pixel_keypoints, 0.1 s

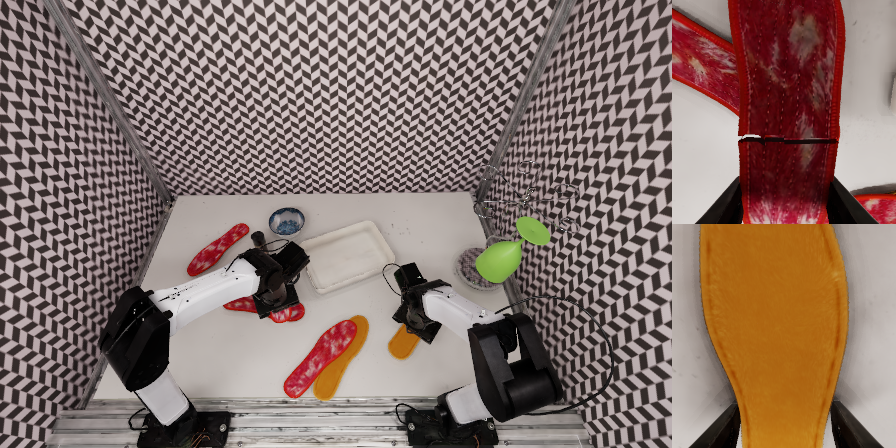R 217 280 906, 13 51 85, 78 48 -40, 63. L -150 215 875, -4 49 87, 92 -32 22, 56. Camera 896, -2 -63 -78

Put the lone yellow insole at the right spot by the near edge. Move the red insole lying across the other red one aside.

R583638503569648497588667506 L416603430435619437412633440
